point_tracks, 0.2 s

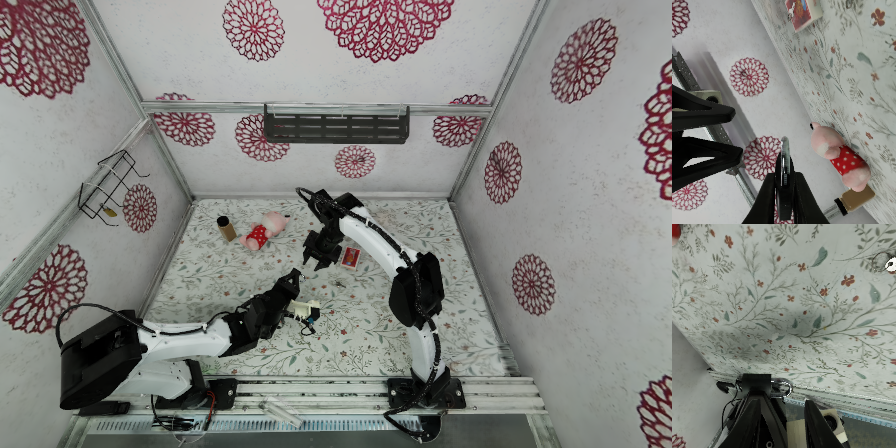R -71 116 808, -44 66 61, 86 50 9, 31. L -124 153 811, 28 -53 80, -48 65 60, 12. Camera 878, 1 -65 -76
0: (329.3, 237.8, 0.735)
1: (303.8, 259.6, 0.806)
2: (319.2, 268.2, 0.810)
10: (274.7, 308.5, 0.715)
11: (291.4, 279.6, 0.820)
12: (295.7, 273.7, 0.801)

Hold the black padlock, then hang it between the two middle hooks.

0: (334.9, 237.0, 0.733)
1: (311.4, 260.5, 0.806)
2: (327.0, 265.3, 0.816)
10: (268.8, 304.3, 0.706)
11: (288.7, 279.3, 0.814)
12: (290.9, 274.7, 0.804)
